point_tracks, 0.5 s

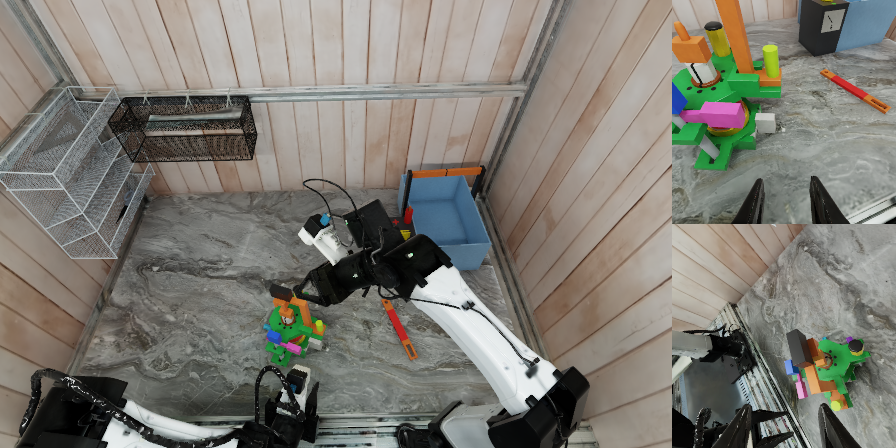R -50 117 678, -76 34 55, 50 -24 83, 50. L -59 332 750, 29 -41 87, 95 22 -22, 32. Camera 903, -3 -63 -78
0: (360.9, 269.8, 0.612)
1: (298.0, 294.6, 0.649)
2: (319.2, 280.1, 0.708)
10: (282.6, 439.8, 0.647)
11: (319.1, 390.1, 0.745)
12: (295.4, 382.1, 0.756)

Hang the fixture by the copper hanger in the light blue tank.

0: (355.9, 282.7, 0.613)
1: (292.3, 296.4, 0.659)
2: (307.5, 265.0, 0.700)
10: (282.7, 439.8, 0.647)
11: (319.2, 390.1, 0.745)
12: (295.3, 382.0, 0.756)
